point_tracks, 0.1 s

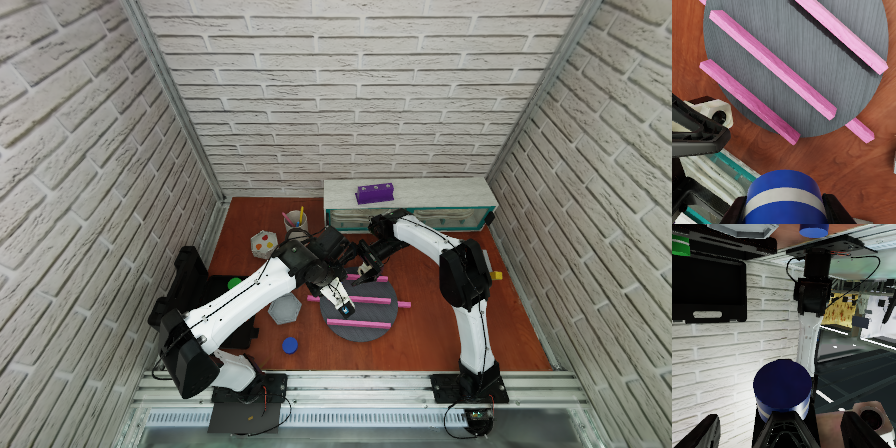R 35 138 778, -84 52 -18, 54 71 -45, 70. L -7 158 754, 27 34 90, -80 60 1, 44. Camera 879, 0 -63 -78
0: (381.8, 249.7, 0.800)
1: (339.8, 259.9, 0.798)
2: (357.3, 284.7, 0.758)
10: (319.5, 272.8, 0.646)
11: (324.6, 287.5, 0.754)
12: (342.7, 273.7, 0.753)

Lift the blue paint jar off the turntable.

0: (375.7, 253.1, 0.790)
1: (333.1, 263.5, 0.787)
2: (350.8, 288.9, 0.748)
10: (319.4, 272.9, 0.646)
11: (326.0, 286.4, 0.754)
12: (341.2, 274.9, 0.753)
